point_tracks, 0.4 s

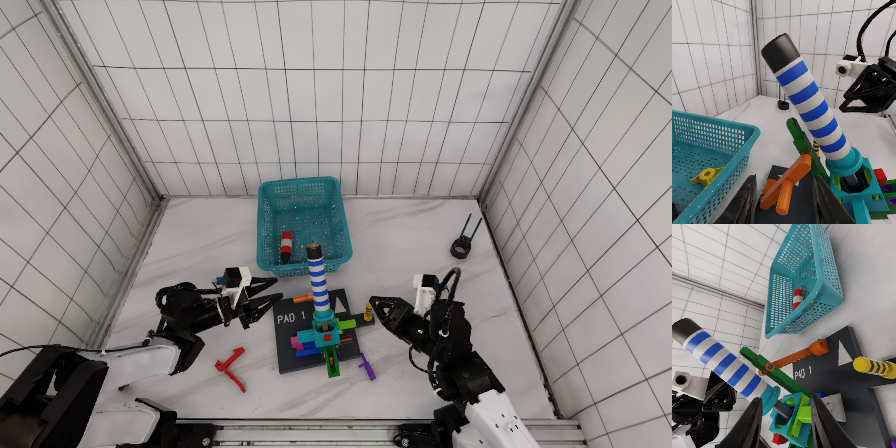R 94 177 763, -64 -33 69, 49 51 70, 35. L -138 147 776, 91 -31 29, 42 68 -60, 38. Camera 886, 0 -65 -76
0: (423.2, 334.5, 0.680)
1: (373.5, 300.0, 0.743)
2: (383.7, 308.7, 0.782)
10: (220.8, 309.8, 0.741)
11: (278.6, 299.9, 0.758)
12: (270.4, 279.3, 0.793)

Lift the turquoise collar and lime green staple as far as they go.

0: (424.1, 343.1, 0.693)
1: (372.4, 311.6, 0.750)
2: (376.8, 326.5, 0.782)
10: (220.8, 309.8, 0.741)
11: (278.6, 299.9, 0.759)
12: (270.5, 279.5, 0.793)
